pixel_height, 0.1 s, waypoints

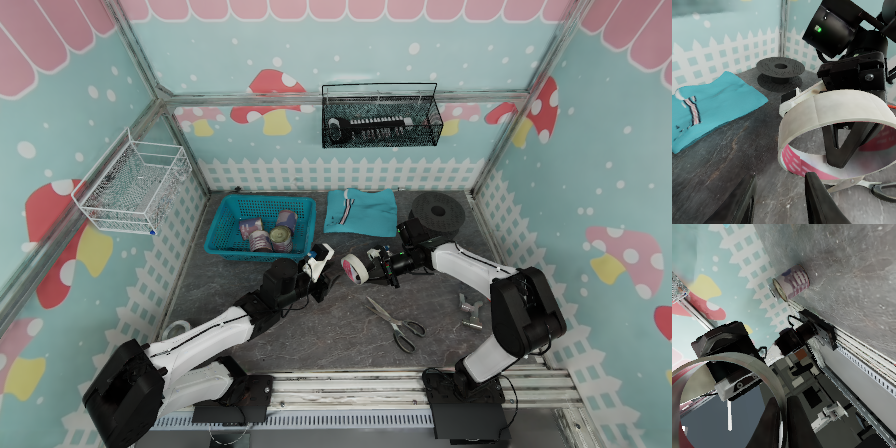R 76 697 360, -93 29 -24, 37 83 -43, 4. L 2 675 376, 75 30 59, 63 -7 -77, 36. Camera 881, 1 79 62, 100 -1 0

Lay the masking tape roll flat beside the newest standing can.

R362278184500500500496 L341263211502499497499
